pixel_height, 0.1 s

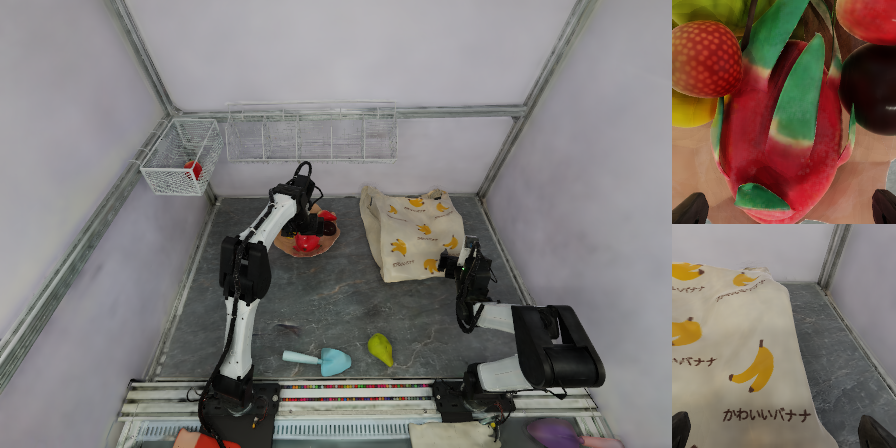R 395 765 500, 26 31 91, 96 -11 -24, 96. L -111 775 593, 7 97 21, 100 -6 -4, 92. Camera 882, -1 77 64, 100 1 0

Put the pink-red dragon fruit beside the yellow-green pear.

R462254118500500500500 L306237085496500502501
